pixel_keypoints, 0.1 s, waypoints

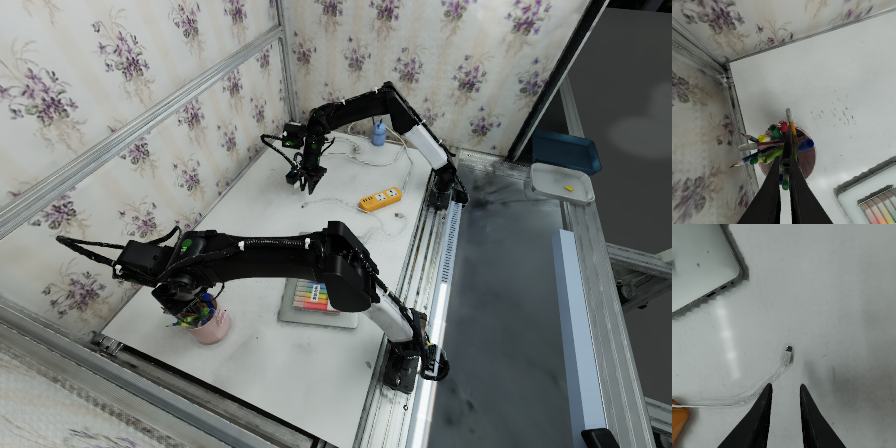R -102 -121 1016, -18 83 54, -86 -40 33, 29. L -333 153 638, -45 36 82, 58 -58 57, 11. Camera 770, 0 -64 -77

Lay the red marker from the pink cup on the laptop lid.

R476401502479454501465445504 L349590508353600503344612509
